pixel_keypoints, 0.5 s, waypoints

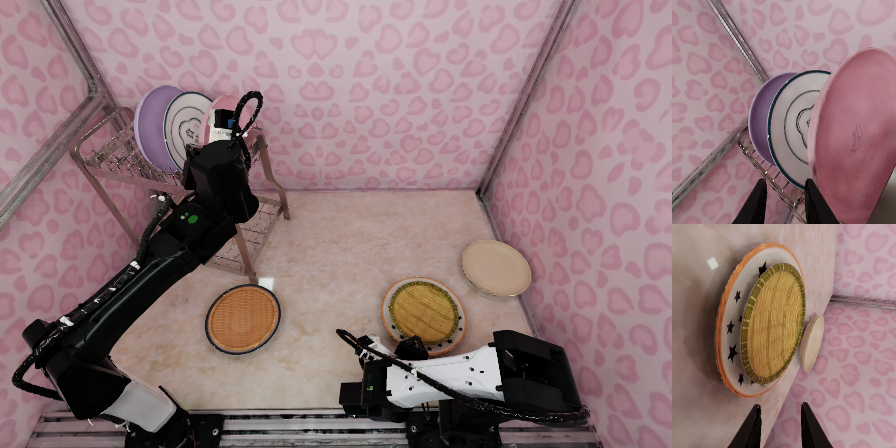R 179 277 769, 41 -27 87, 21 -90 -37, 26. L -264 -140 647, -59 -60 54, 71 -7 70, 29. Camera 873, -1 -64 -77

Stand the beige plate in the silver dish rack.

R566734500575695502581667498 L374460451367405463337401456
